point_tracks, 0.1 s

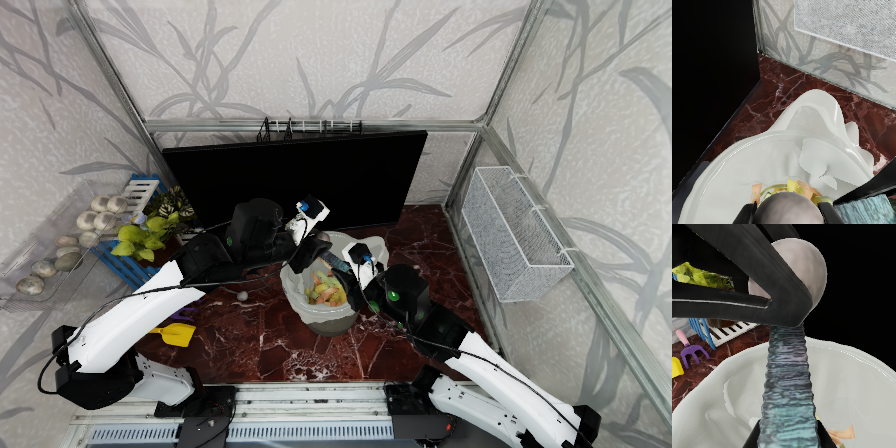R 9 104 637, -72 -36 60, 68 -56 48, 23. L -32 37 614, 72 -8 69, 57 63 -52, 33. Camera 894, 0 -65 -76
0: (382.3, 296.0, 0.565)
1: (333.4, 275.3, 0.627)
2: (346.0, 263.5, 0.647)
10: (274.7, 248.4, 0.531)
11: (328.4, 249.0, 0.600)
12: (315.3, 233.0, 0.628)

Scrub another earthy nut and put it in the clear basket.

0: (382.4, 296.0, 0.565)
1: (336.9, 272.0, 0.632)
2: (342.7, 266.5, 0.642)
10: (274.1, 247.9, 0.529)
11: (324.2, 242.7, 0.606)
12: (319.2, 236.6, 0.616)
